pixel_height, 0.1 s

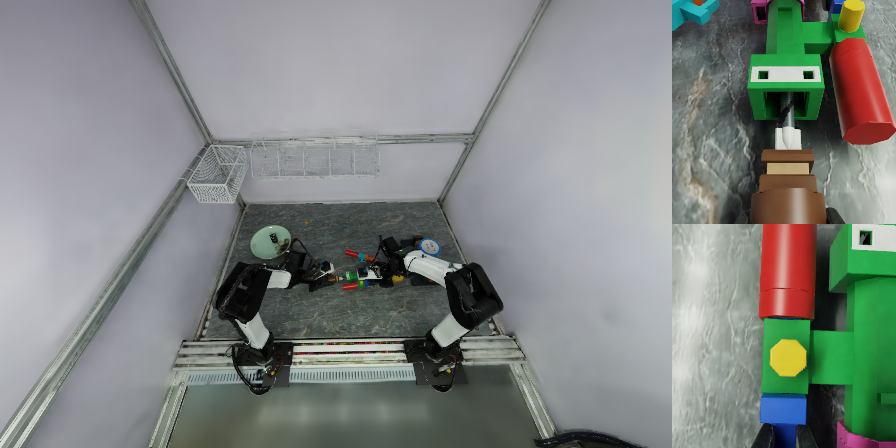R 137 847 356, -51 86 -5, -14 -2 99, 12. L -37 861 374, 84 53 10, 14 -2 -99, 31. Camera 889, -1 78 62, 100 1 0

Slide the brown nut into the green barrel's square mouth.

R371282042500500500488 L333278033502500500469
